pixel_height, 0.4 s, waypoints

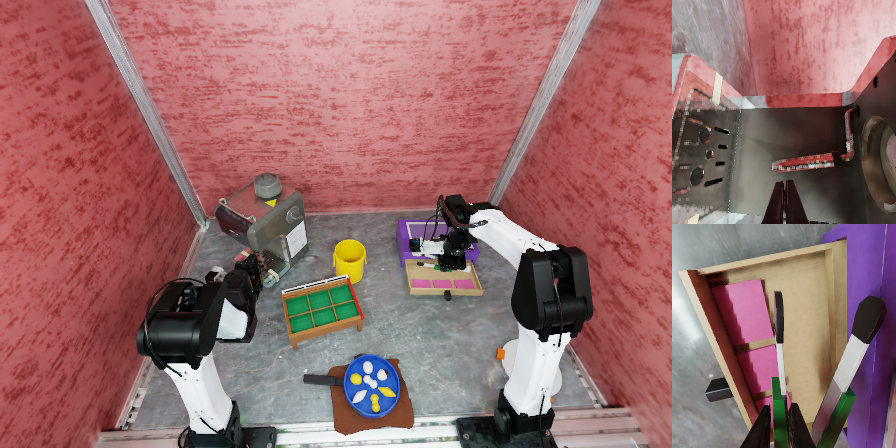R 310 703 512, 0 99 12, 17 -12 98, 10. L -264 685 536, -12 14 98, 7 -99 15, 0. Camera 803, -1 71 70, 100 2 0

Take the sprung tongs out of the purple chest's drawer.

R438280109496589511490 L253258118500501500500
